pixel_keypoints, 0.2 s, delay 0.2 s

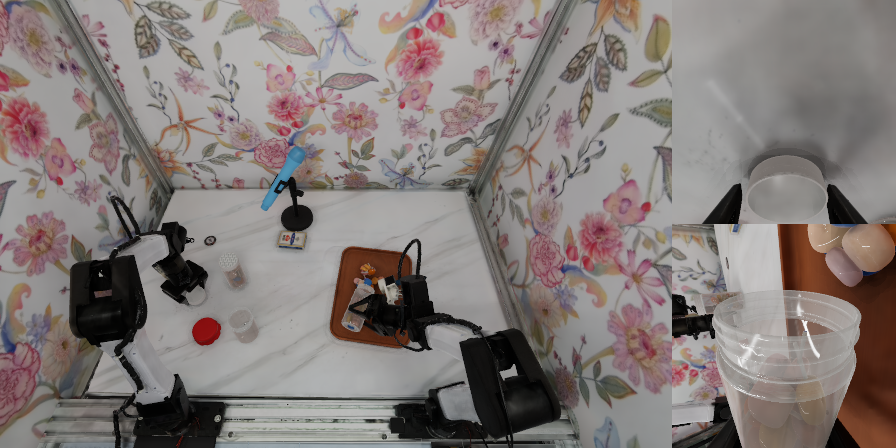R 59 238 880, -82 8 57, 46 68 57, 54. L -416 203 965, 3 65 76, 50 -67 55, 60. Camera 898, -1 -63 -78

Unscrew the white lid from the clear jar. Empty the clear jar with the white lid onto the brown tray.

R559626506514607510521632493 L341569496369583501345621493
